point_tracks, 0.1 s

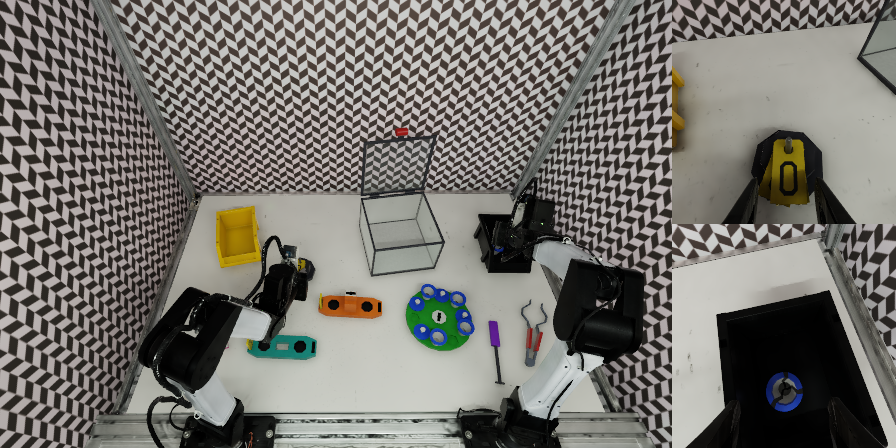R 489 29 973, 17 -7 98, 97 17 -15, 59. L -112 132 950, 15 -36 92, 98 13 -11, 40. Camera 886, -1 -63 -77
0: (523.3, 238.8, 0.855)
1: (493.1, 231.7, 0.979)
2: (522.2, 236.6, 0.967)
10: (283.0, 294.9, 0.840)
11: (306.4, 272.9, 0.947)
12: (285.4, 269.7, 0.954)

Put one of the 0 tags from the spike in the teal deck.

0: (523.2, 238.9, 0.855)
1: (493.0, 231.6, 0.979)
2: (522.3, 236.5, 0.967)
10: (283.5, 294.8, 0.844)
11: (307.0, 271.6, 0.949)
12: (286.5, 268.3, 0.956)
